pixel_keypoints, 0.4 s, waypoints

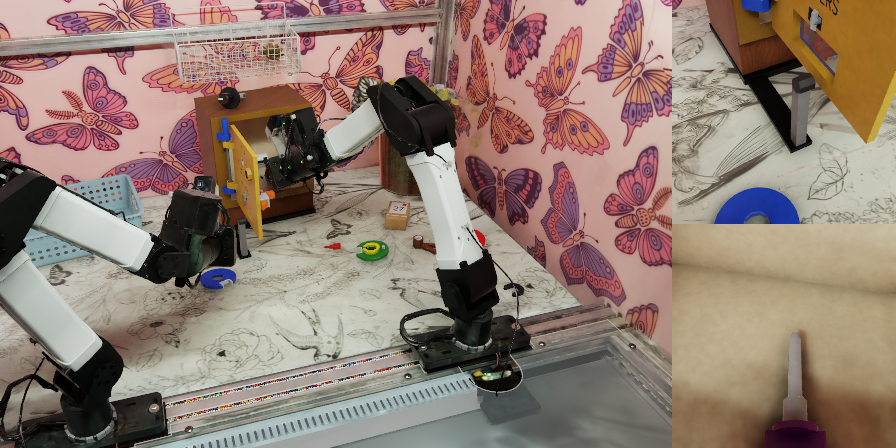R -133 -112 1363, -49 10 87, 82 -29 49, 41. L -214 26 1089, 5 -13 99, 100 2 -5, 42. Camera 715, 0 -86 -51

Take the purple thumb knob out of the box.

R462423517430444518451436515 L364539500398522500367521500
